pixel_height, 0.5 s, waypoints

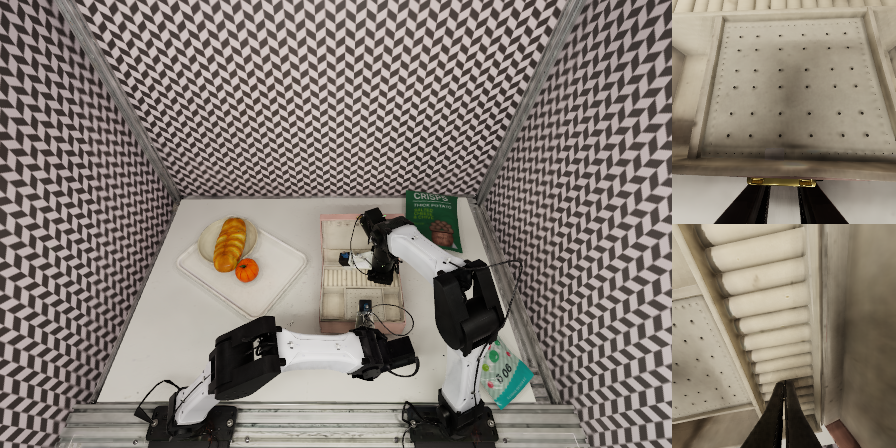R 113 810 455, -3 100 7, 18 -7 98, 0. L 63 861 304, -1 78 62, 100 2 -1, 23. Camera 894, -1 78 63, 100 1 0

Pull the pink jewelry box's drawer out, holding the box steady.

R379280070498501500500 L362335027499501500499
